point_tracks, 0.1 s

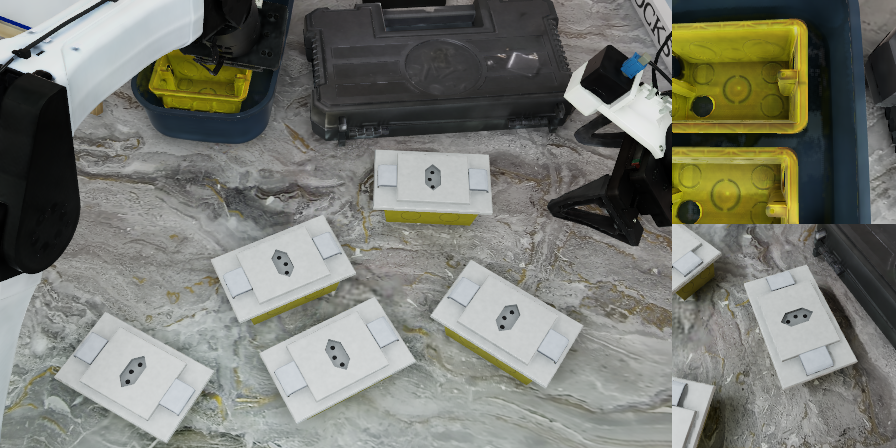R 219 -49 723, -70 8 71, 42 -76 50, 85. L -104 -199 889, -1 -3 100, 99 17 1, 16. Camera 746, 1 -54 -84
0: (713.1, 150.9, 0.638)
1: (560.6, 213.6, 0.697)
2: (591.3, 130.0, 0.749)
10: (229.2, 21.5, 0.769)
11: (259.0, 48.7, 0.890)
12: (226.9, 43.2, 0.889)

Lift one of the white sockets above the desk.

0: (713.1, 151.1, 0.638)
1: (560.5, 214.2, 0.697)
2: (591.4, 129.7, 0.750)
10: (225.8, 26.7, 0.720)
11: (261.7, 54.8, 0.840)
12: (228.0, 47.5, 0.841)
